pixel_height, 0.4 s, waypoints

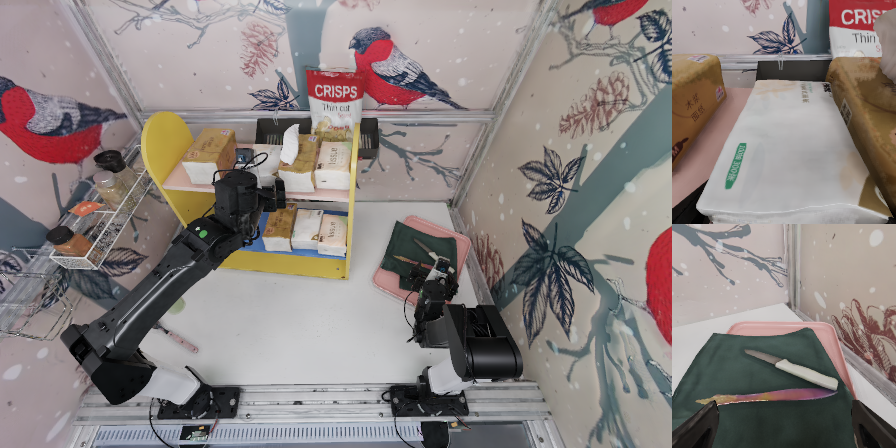R 318 785 458, 39 21 90, 91 4 -41, 94. L -186 464 521, -1 23 97, 100 2 1, 93. Camera 899, 0 77 64, 100 0 0

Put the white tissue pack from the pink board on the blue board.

L263178436501502500501
